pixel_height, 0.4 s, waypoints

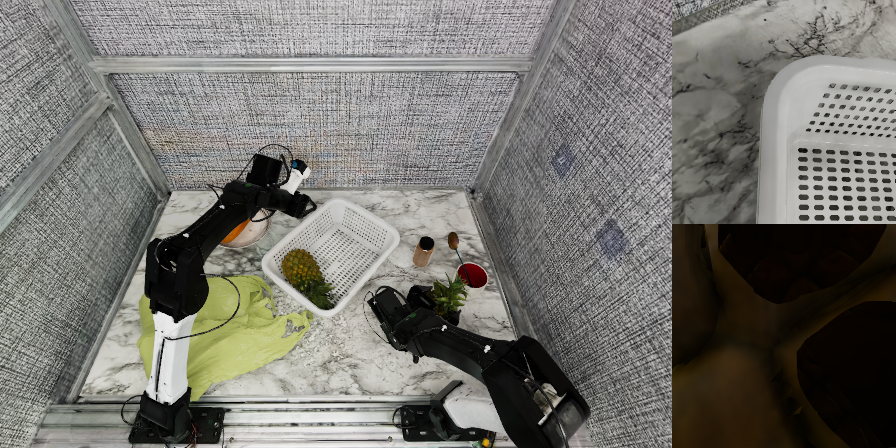R 267 762 377, 72 33 61, -65 2 76, 84. L -91 697 654, 58 67 47, 75 -22 -62, 55. Camera 868, 0 77 64, 100 0 0

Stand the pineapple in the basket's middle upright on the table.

R443301107501501499510 L310207146504499499499
